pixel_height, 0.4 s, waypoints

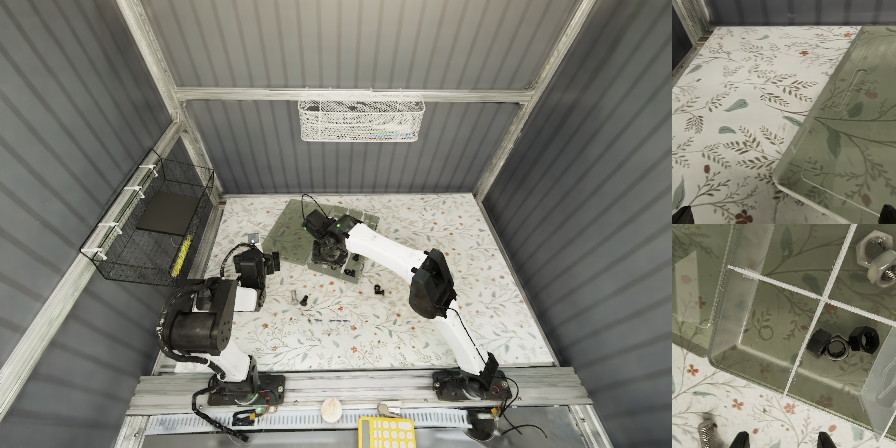R -33 772 481, -18 95 26, 98 19 -1, 34. L -265 797 523, -20 42 89, 98 9 18, 94. Camera 877, 0 77 64, 100 0 0

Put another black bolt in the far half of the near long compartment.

R308293072486542506501 L258253081500500500500
